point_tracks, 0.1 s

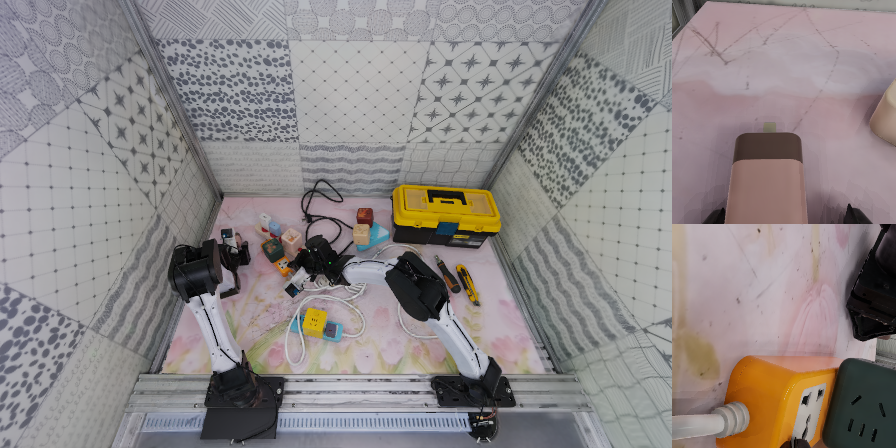R -155 143 949, -77 9 63, -49 -70 -52, 0. L -370 80 1035, -8 -49 87, 100 -8 5, 52. Camera 868, 1 -63 -78
0: (316.5, 265.6, 0.874)
1: (292.9, 267.1, 0.954)
2: (289.6, 263.5, 0.944)
10: (230.2, 264.5, 0.930)
11: (248.0, 244.3, 1.037)
12: (228.8, 245.9, 1.033)

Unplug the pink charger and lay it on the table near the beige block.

0: (316.3, 262.5, 0.857)
1: (292.6, 264.1, 0.938)
2: (289.2, 260.3, 0.928)
10: (227.1, 262.3, 0.908)
11: (245.6, 242.4, 1.015)
12: (226.0, 244.0, 1.012)
